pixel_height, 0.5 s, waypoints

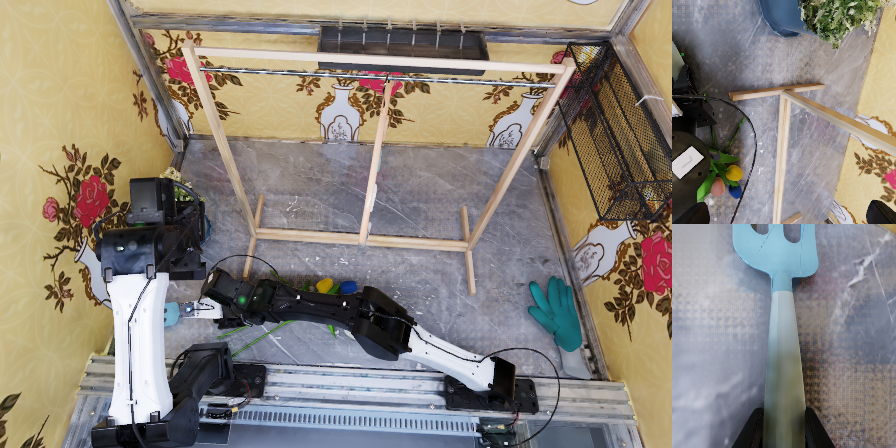R -288 958 357, -61 76 23, -11 -37 92, 24. L -261 678 390, 3 84 54, -4 -54 84, 92. Camera 981, 1 85 53, 100 -1 0

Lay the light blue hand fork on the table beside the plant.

R212305024503500508476 L199239303500500500500
